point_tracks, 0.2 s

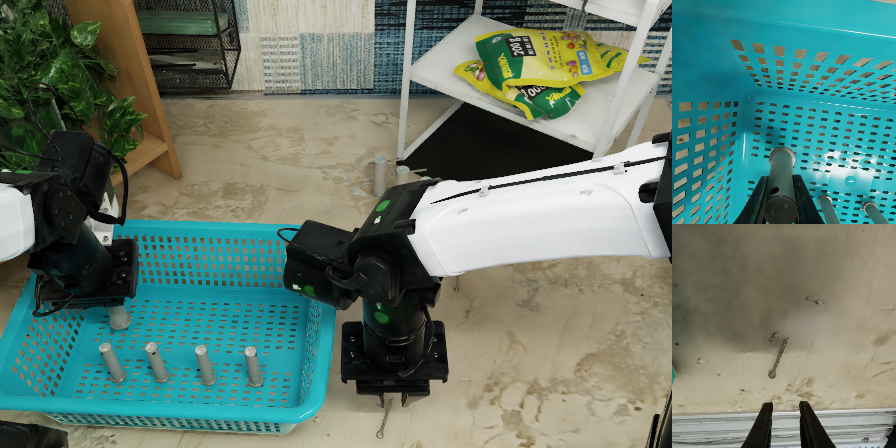R 60 183 724, 5 71 70, 100 -1 -6, 22. L -266 85 800, -1 42 91, 100 -6 3, 19. Camera 713, -2 -69 -72
0: (393.8, 327.8, 0.640)
1: (372.9, 395.6, 0.725)
2: (412.5, 395.6, 0.723)
10: (75.3, 257.8, 0.691)
11: (126.9, 294.9, 0.801)
12: (93.3, 296.9, 0.799)

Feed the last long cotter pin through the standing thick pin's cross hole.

0: (389.5, 344.3, 0.663)
1: (366.1, 406.0, 0.750)
2: (404.4, 406.6, 0.748)
10: (75.0, 258.2, 0.691)
11: (118.4, 295.7, 0.800)
12: (101.3, 296.6, 0.800)
